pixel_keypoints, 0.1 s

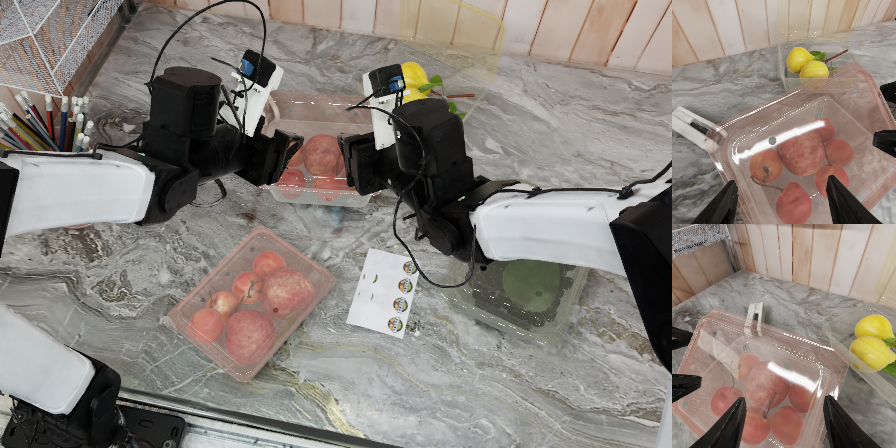R 38 -117 777, -39 -48 78, 91 -29 28, 59. L -79 -121 785, 53 -31 79, 81 47 -35, 63. Camera 720, 1 -54 -84

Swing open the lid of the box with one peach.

R571427487497380485548357487 L380388492466375491421336489
